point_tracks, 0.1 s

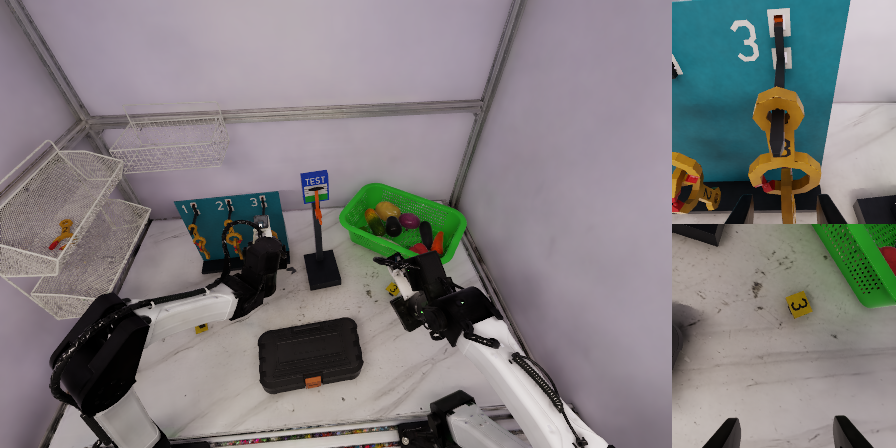R 169 179 720, -5 18 98, 88 -47 13, 53. L -186 46 844, -15 -47 87, 99 -6 14, 33. Camera 822, -1 -70 -72
0: (427.6, 306.9, 0.602)
1: (396.5, 310.8, 0.715)
2: (423.6, 294.8, 0.724)
10: (264.6, 267.7, 0.740)
11: (276.6, 240.6, 0.848)
12: (256.3, 241.9, 0.840)

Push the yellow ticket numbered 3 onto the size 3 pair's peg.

0: (420.6, 292.2, 0.635)
1: (393.7, 305.0, 0.743)
2: (417.6, 286.6, 0.757)
10: (262.7, 281.3, 0.704)
11: (275.6, 250.1, 0.810)
12: (254.1, 252.3, 0.804)
